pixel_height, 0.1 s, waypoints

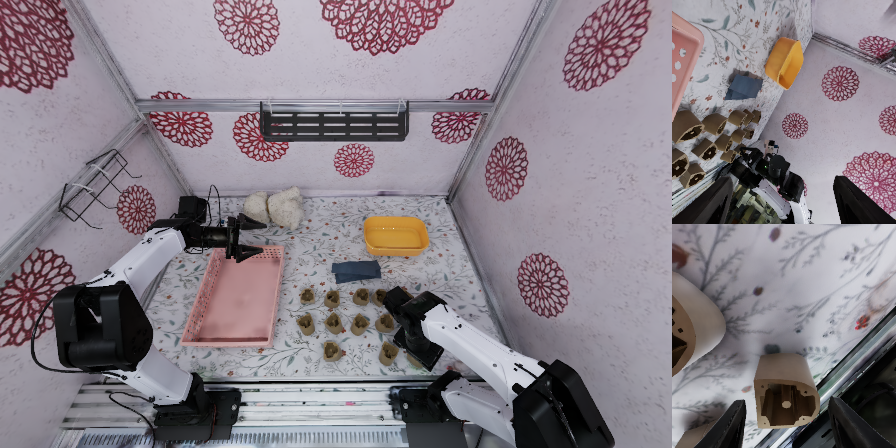R 223 754 169, 22 97 -9, 69 -23 -68, 59. L -219 580 430, 90 36 24, 22 -86 46, 72. Camera 799, 0 77 64, 100 0 0

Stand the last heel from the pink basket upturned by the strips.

R420336103509500504501 L260238220500500500501
